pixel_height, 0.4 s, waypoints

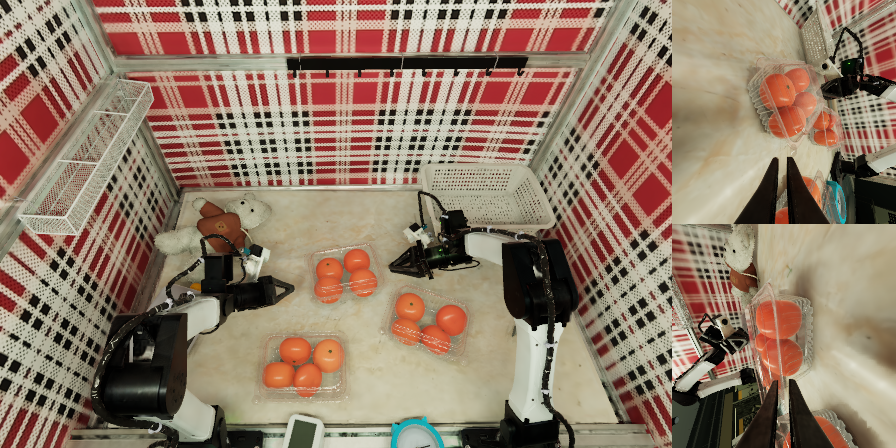R 154 817 524, -91 41 -2, 41 91 1, 12. L -120 796 447, 79 47 40, 59 -77 -25, 11. Camera 890, 0 77 64, 100 0 0

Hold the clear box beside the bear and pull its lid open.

R395268070498500501499 L289288097487491463499
